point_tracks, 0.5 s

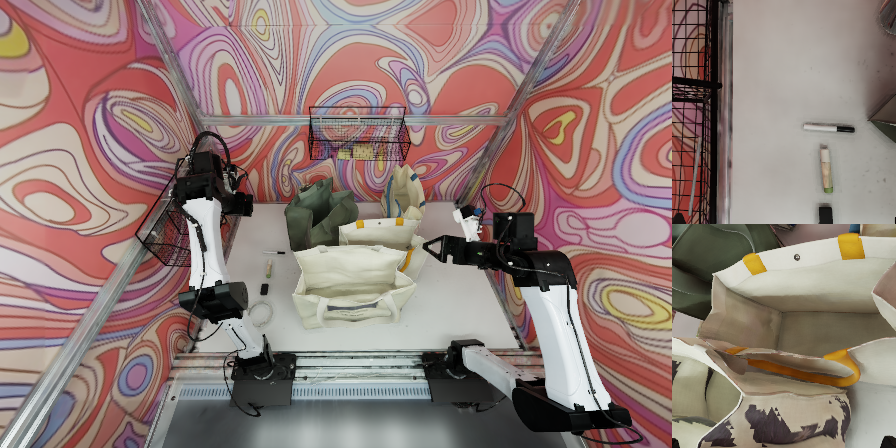R 281 65 647, -54 -4 84, 84 12 54, 92. L -321 -50 751, -12 13 99, 99 6 11, 92. Camera 893, -1 -63 -77
0: (484.6, 254.2, 0.546)
1: (425.1, 246.3, 0.617)
2: (449.8, 249.0, 0.677)
10: (222.0, 199.7, 0.633)
11: (253.6, 209.5, 0.757)
12: (217.1, 207.0, 0.745)

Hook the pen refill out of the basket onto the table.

10: (220.1, 199.8, 0.680)
11: (248.6, 215.3, 0.801)
12: (214.5, 210.2, 0.789)
